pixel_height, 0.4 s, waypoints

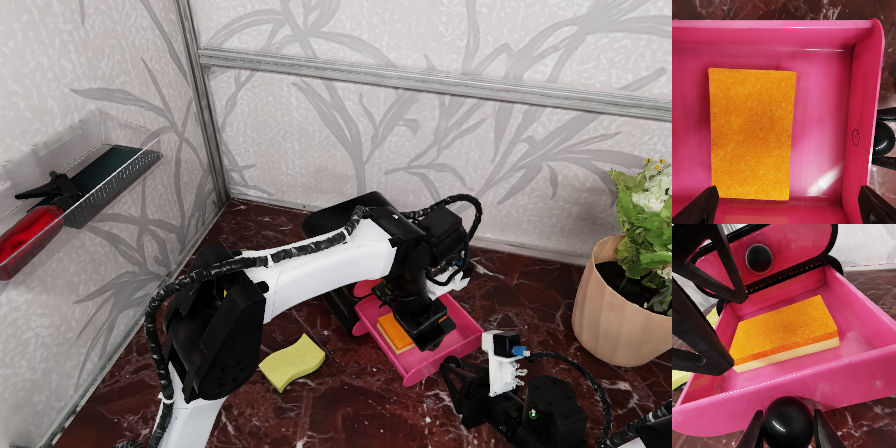R 196 671 393, -50 26 82, 85 33 41, 31. L 134 619 446, 24 96 15, 50 1 -86, 87. Camera 760, 0 66 75, 100 0 0

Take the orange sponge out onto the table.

R454369090500500500469 L423314161503503492501
